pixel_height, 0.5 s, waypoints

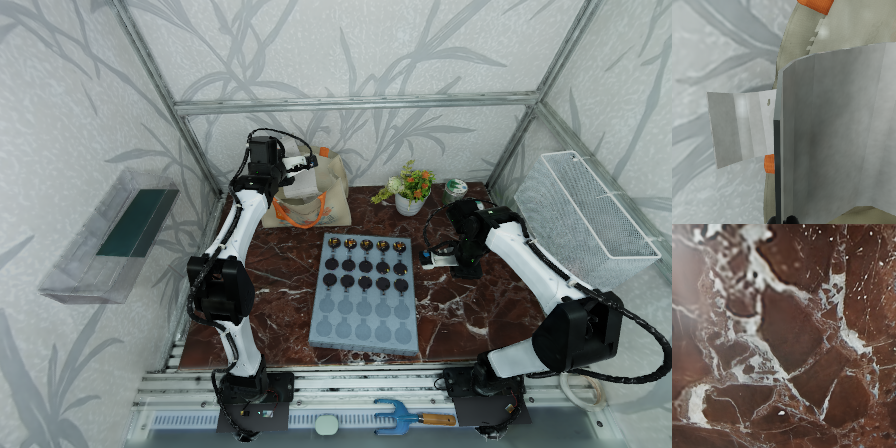R 312 727 362, 1 100 -1, 9 1 100, 7. L -174 573 671, 9 45 89, 20 87 -46, 1. Camera 881, -3 80 60, 100 3 0

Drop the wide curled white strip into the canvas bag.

R456274154500500500499 L285162308500500499555
